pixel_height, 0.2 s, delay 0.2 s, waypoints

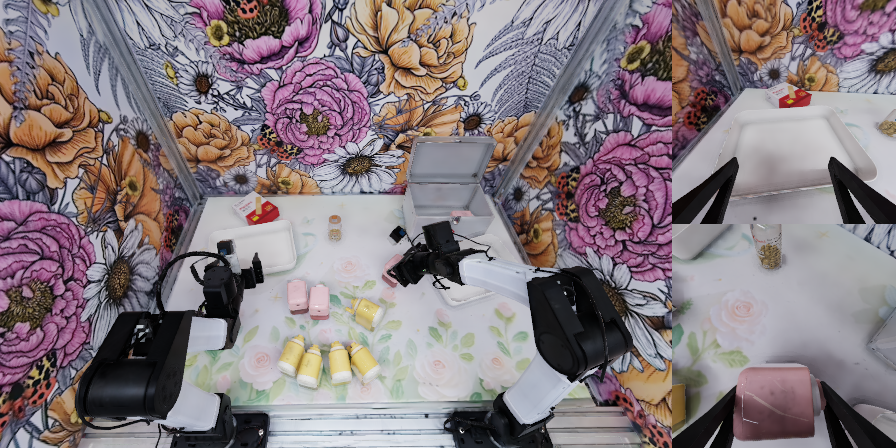R 186 728 459, -46 76 45, 71 1 71, 77. L -269 682 448, -12 28 95, 99 1 12, 93. Camera 798, 0 76 65, 100 0 0

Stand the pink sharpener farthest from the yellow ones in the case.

R400259093500500500483 L239259116500500500501
